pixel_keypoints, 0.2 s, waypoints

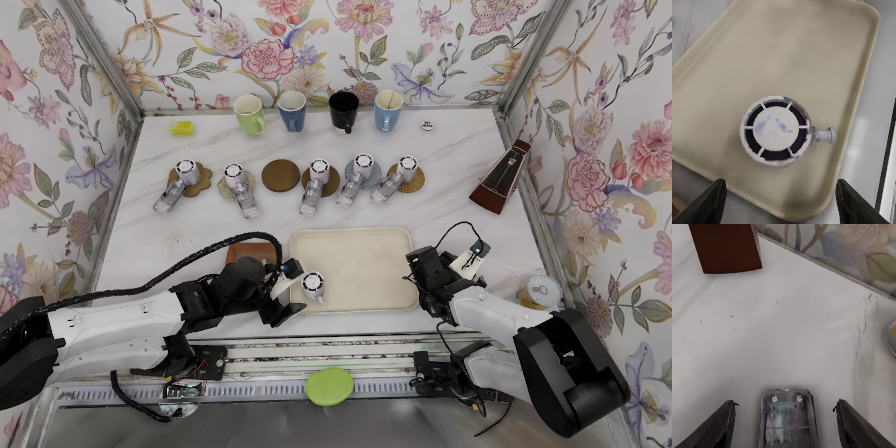R 306 108 902, 61 -22 76, 69 62 -37, 69. L -94 153 862, 67 4 74, 45 77 -45, 71. Camera 878, 0 -50 -87

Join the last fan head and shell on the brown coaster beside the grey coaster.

R609597518611552519644592518 L423602503478619496459564499
